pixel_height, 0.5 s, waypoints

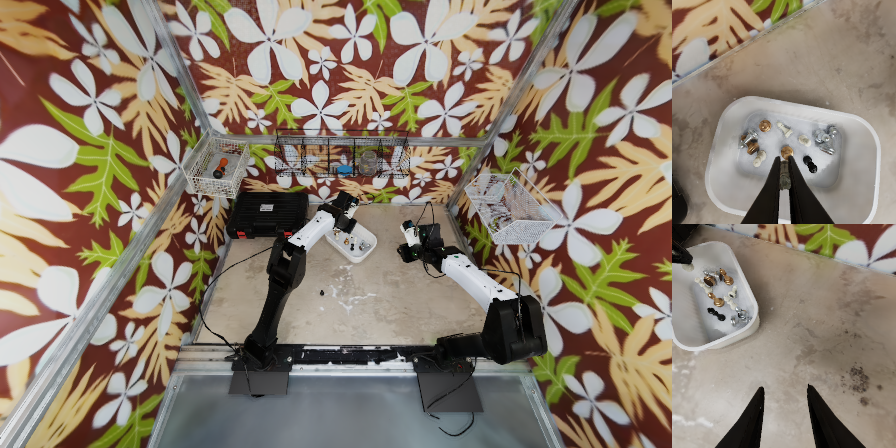R 282 756 483, -21 78 59, 94 0 33, 45. L 63 777 619, 32 84 44, 82 -1 -57, 10. Camera 895, 1 78 63, 100 -1 0

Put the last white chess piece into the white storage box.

R404249139499500499501 L350232041497494504490
